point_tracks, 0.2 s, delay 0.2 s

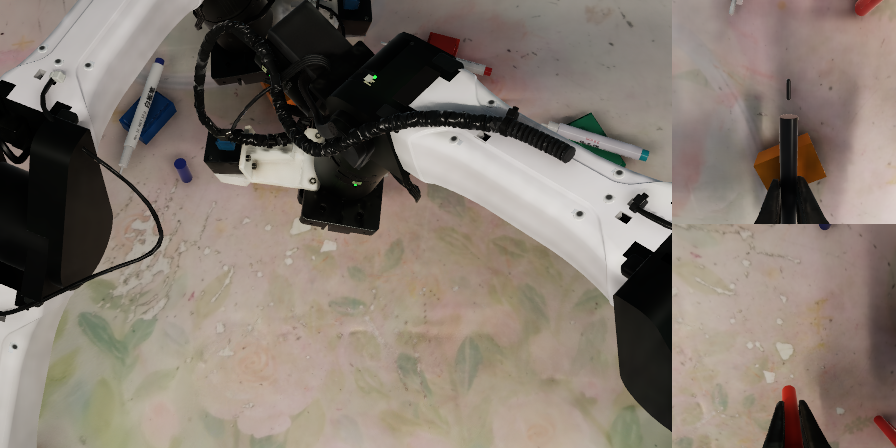R -12 -21 836, -23 29 93, 11 -94 32, 11. L -63 -153 911, 23 30 92, 6 94 -32, 10. Camera 855, -3 -33 -94
0: (356.6, 153.6, 0.725)
1: (321.2, 216.9, 0.831)
2: (324.9, 185.4, 0.841)
10: (232.1, 6.4, 0.800)
11: (273.5, 82.9, 0.906)
12: (272.4, 56.1, 0.916)

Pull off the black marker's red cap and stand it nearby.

0: (356.9, 153.7, 0.725)
1: (322.3, 211.8, 0.833)
2: (324.7, 191.3, 0.839)
10: (233.1, 11.0, 0.807)
11: (274.7, 98.1, 0.909)
12: (272.5, 50.4, 0.926)
